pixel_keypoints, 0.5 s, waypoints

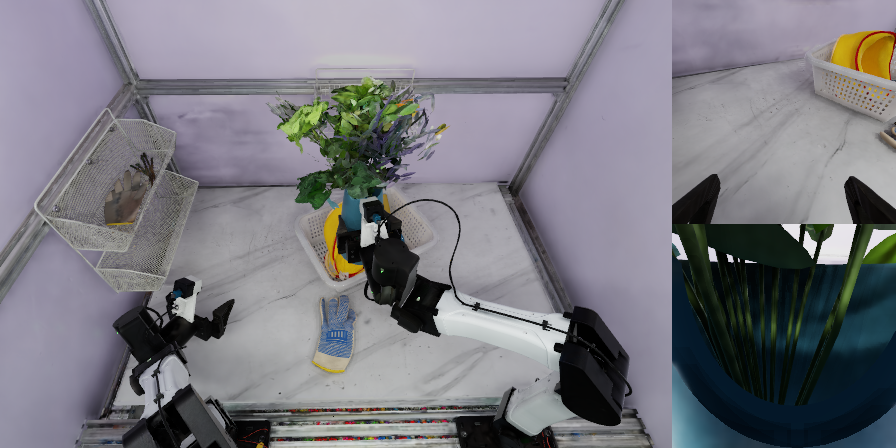R 54 -15 745, -22 -74 64, 97 -19 12, 84. L -289 172 831, 40 -50 77, 91 30 -28, 92. Camera 877, 0 -64 -77

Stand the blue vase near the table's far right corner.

R641545513601479519640475506 L341664500399622499359595501
